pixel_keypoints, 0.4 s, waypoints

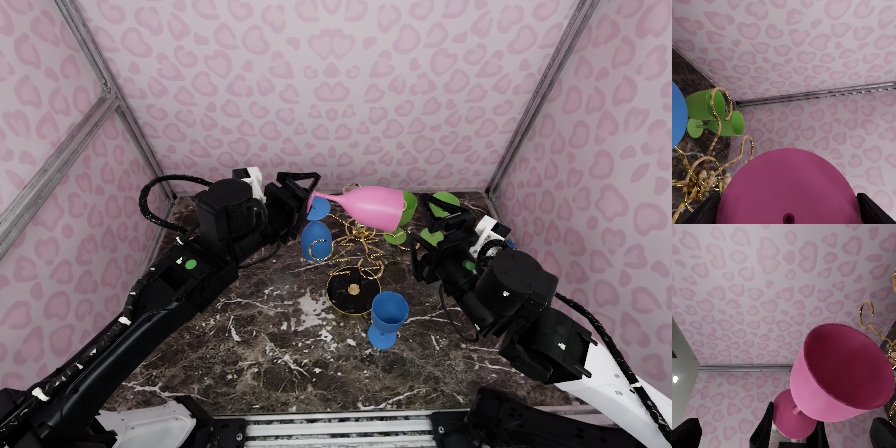R 140 -6 545, -38 -71 59, -1 64 77, 93. L -49 -56 606, 59 -50 63, 26 -62 -74, 74. Camera 858, 0 -64 -77

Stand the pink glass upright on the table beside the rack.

R627582502590458500576527506 L438505500482419493481469483
